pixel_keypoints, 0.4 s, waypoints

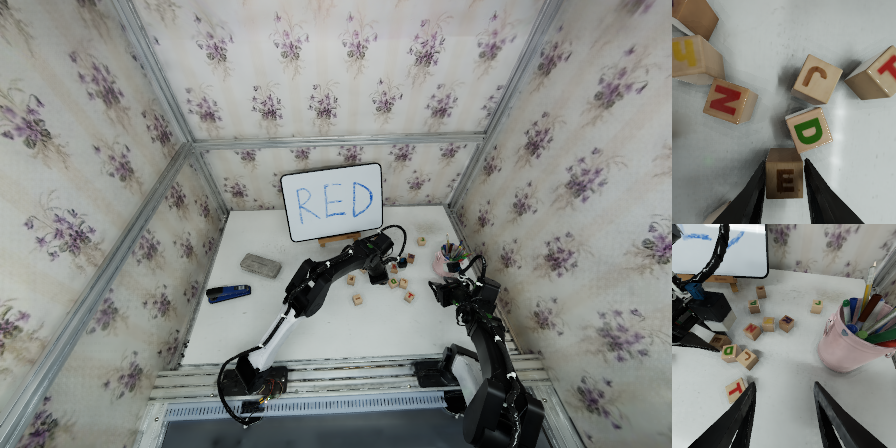R 363 203 873, -27 -28 92, 95 -23 21, 53. L 186 219 982, 41 57 71, 11 74 -66, 33. Camera 910, 0 -66 -76

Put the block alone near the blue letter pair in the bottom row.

R627615500594589501610583499 L537561496547585508546578486
